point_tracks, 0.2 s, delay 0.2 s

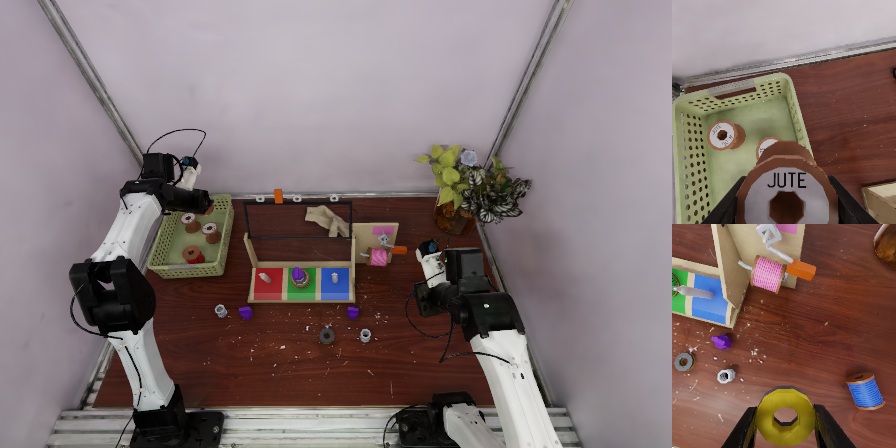R 202 153 742, -15 8 99, 97 -20 16, 39. L -399 -64 951, 10 1 100, 99 13 -10, 53. Camera 900, -1 -63 -77
0: (451.0, 298.9, 0.624)
1: (412.9, 294.2, 0.737)
2: (436.7, 288.1, 0.747)
10: (174.8, 198.1, 0.831)
11: (211.0, 203.5, 0.947)
12: (187.3, 200.4, 0.954)

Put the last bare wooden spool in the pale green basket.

0: (451.0, 298.9, 0.624)
1: (420.8, 292.2, 0.740)
2: (428.9, 290.1, 0.743)
10: (177.5, 194.7, 0.889)
11: (207.1, 197.9, 1.005)
12: (197.3, 196.2, 1.010)
